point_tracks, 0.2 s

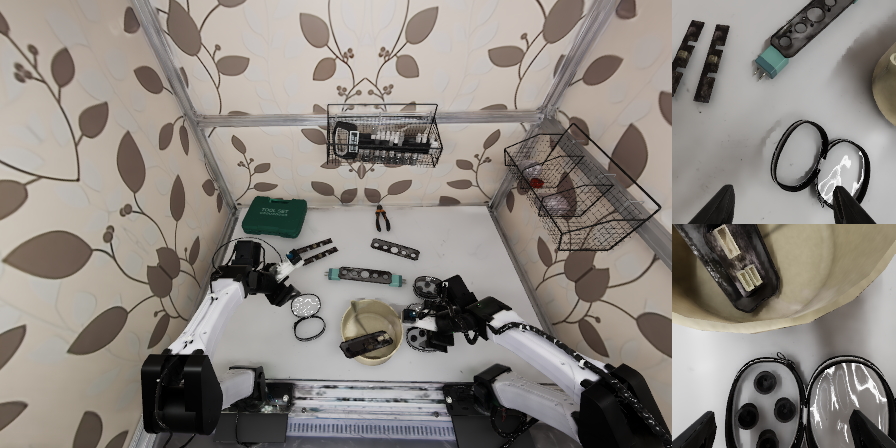R 252 306 812, -38 47 80, 13 -83 55, 82. L -135 184 832, 52 25 82, 59 58 -56, 62. Camera 887, -4 -66 -75
0: (451.6, 321.3, 0.717)
1: (423.0, 347.9, 0.784)
2: (421.7, 311.5, 0.840)
10: (261.0, 282.4, 0.734)
11: (297.9, 295.5, 0.809)
12: (284.0, 276.1, 0.854)

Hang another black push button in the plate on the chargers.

0: (453.6, 322.6, 0.725)
1: (427.8, 348.5, 0.796)
2: (427.6, 315.2, 0.850)
10: (260.9, 282.4, 0.734)
11: (298.0, 295.7, 0.808)
12: (283.9, 276.0, 0.855)
